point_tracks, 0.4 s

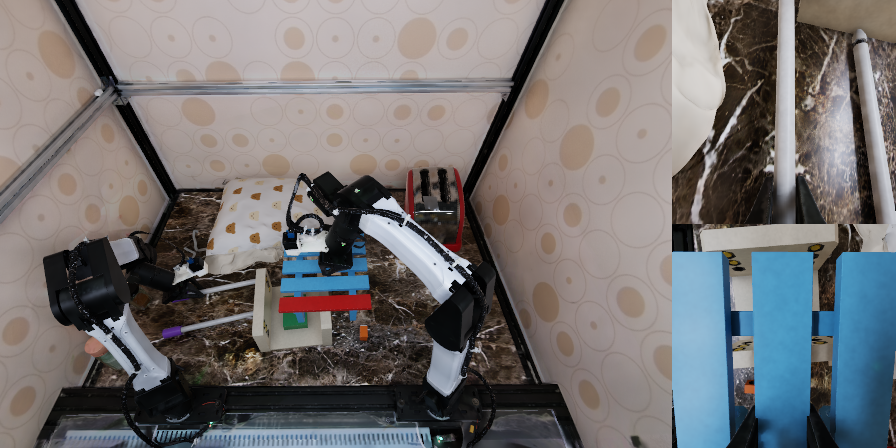R -24 97 727, -30 61 73, -3 -77 63, 32. L -400 199 913, 61 44 65, 25 68 -69, 14. Camera 866, 0 -64 -76
0: (342.2, 235.4, 0.639)
1: (325.9, 275.3, 0.710)
2: (325.8, 256.2, 0.743)
10: (159.0, 278.6, 0.834)
11: (199.1, 297.0, 0.901)
12: (199.7, 287.2, 0.924)

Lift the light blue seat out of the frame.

0: (370.7, 236.0, 0.643)
1: (350.1, 274.0, 0.715)
2: (349.6, 259.1, 0.742)
10: (165.8, 280.2, 0.841)
11: (205.8, 292.4, 0.921)
12: (205.5, 286.7, 0.934)
